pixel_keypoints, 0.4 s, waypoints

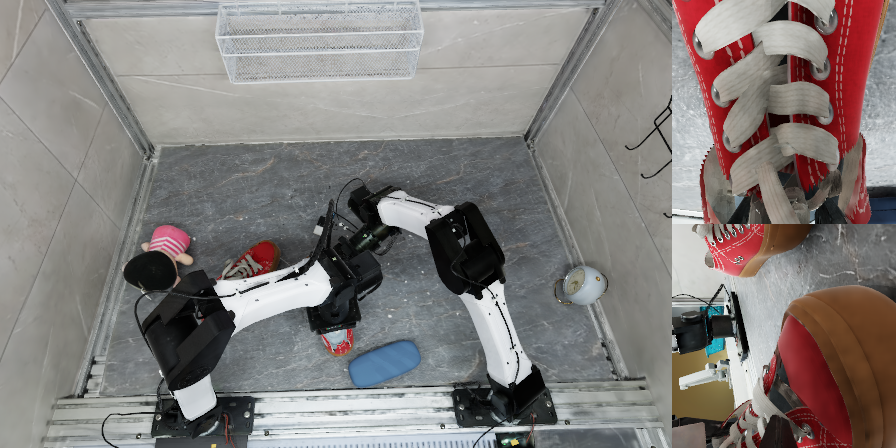R -17 117 922, -73 68 7, 29 21 94, 1. L -6 219 858, 0 56 83, 98 -18 12, 35. Camera 900, -1 -53 -85

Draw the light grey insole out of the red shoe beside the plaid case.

R530529520494582526498582532 L489588460508637445485645447
